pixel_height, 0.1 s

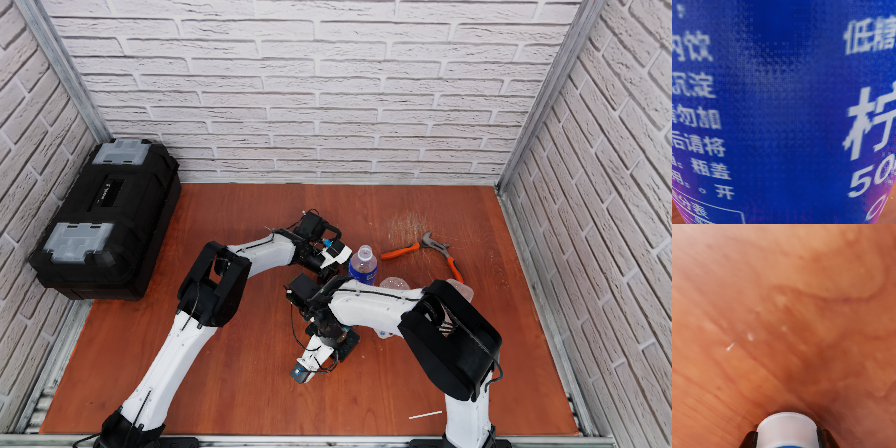R 7 872 329, 0 100 1, -77 0 63, 29. L 70 827 471, 87 8 -49, -49 -1 -87, 60. Camera 891, 1 78 62, 100 -2 0

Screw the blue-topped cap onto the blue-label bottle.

R327337078502501505493 L351277088496492509493
